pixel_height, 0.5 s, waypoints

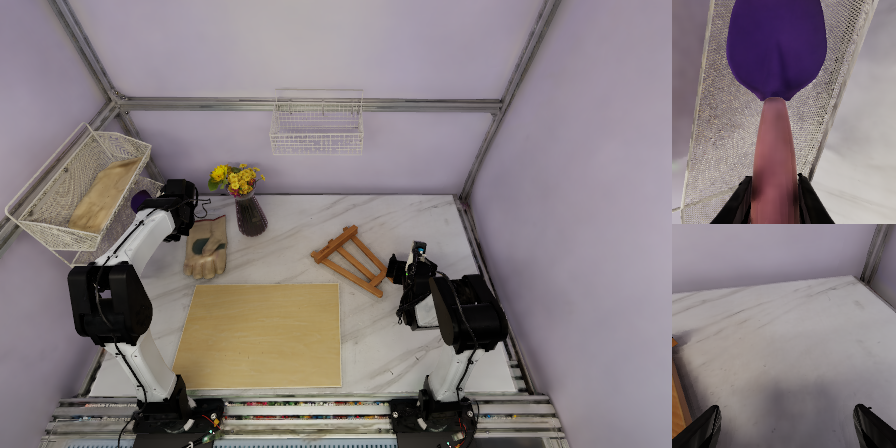R 238 836 534, 11 36 93, 99 3 -13, 93. L -515 699 536, -80 56 22, 60 76 25, 27. Camera 902, 1 78 63, 100 -1 0

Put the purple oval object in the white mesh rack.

R409260066 L133228198494511496485
